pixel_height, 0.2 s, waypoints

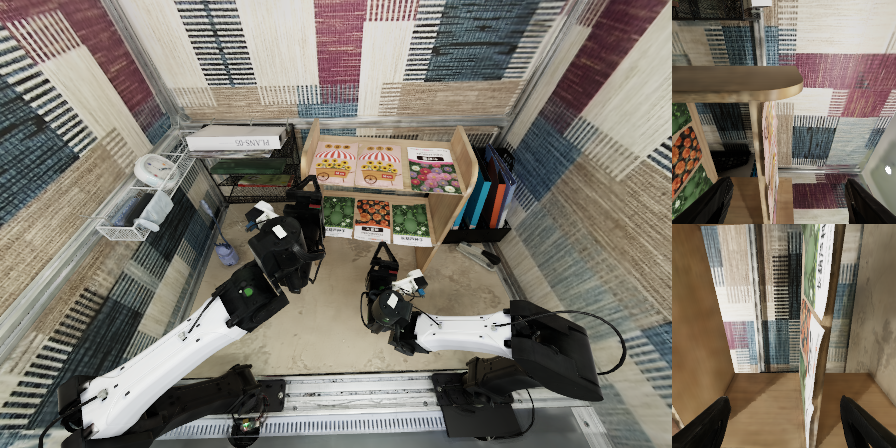R 117 553 336, 13 -2 99, -2 100 2, 79. L -52 344 353, 13 -1 99, 0 -100 -1, 79. Camera 799, -1 78 63, 100 1 0

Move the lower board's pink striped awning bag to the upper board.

R384257250499500497501 L310195464500500500501
